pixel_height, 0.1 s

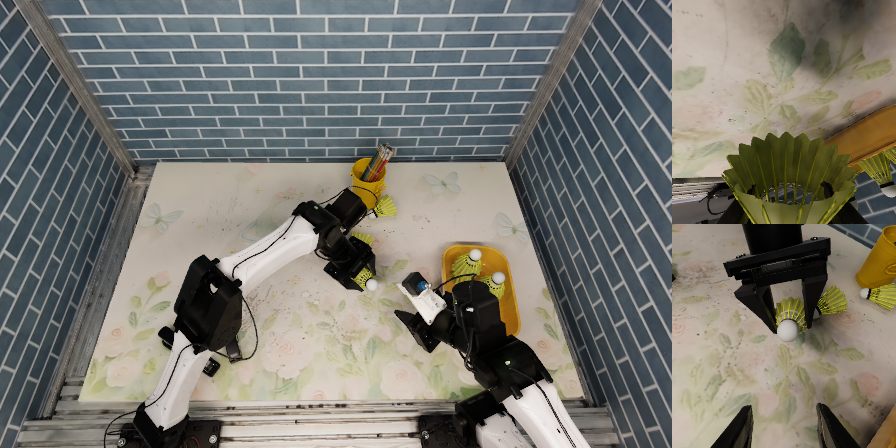R 151 750 317, -53 60 60, 70 -10 71, 42. L 73 822 417, 52 84 -15, 65 -28 71, 45. Camera 926, 1 82 57, 100 -1 0

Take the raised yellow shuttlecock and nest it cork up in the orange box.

R404303182510491503501 L370286126484498493493
